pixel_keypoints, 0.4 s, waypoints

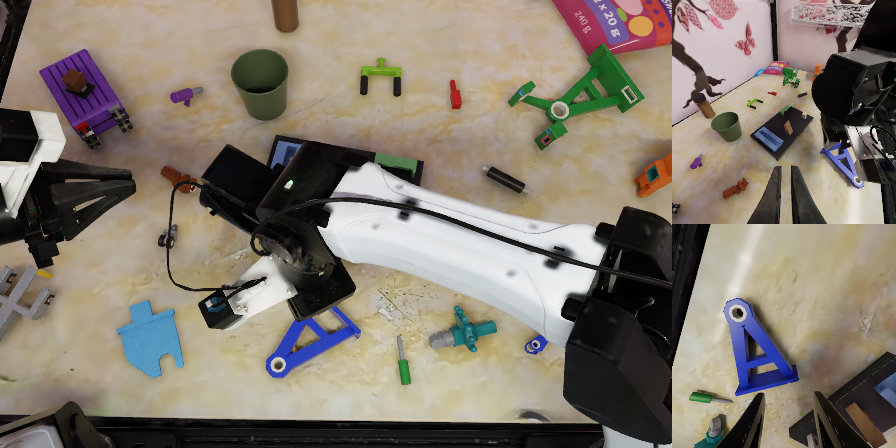R -38 76 653, -8 42 90, -49 -81 33, 45. L -213 -39 540, 85 -28 44, 45 81 -36, 9. Camera 712, -1 -41 -91

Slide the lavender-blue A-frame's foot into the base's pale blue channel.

R432640491461711495425645495 L147492500287456501280427498
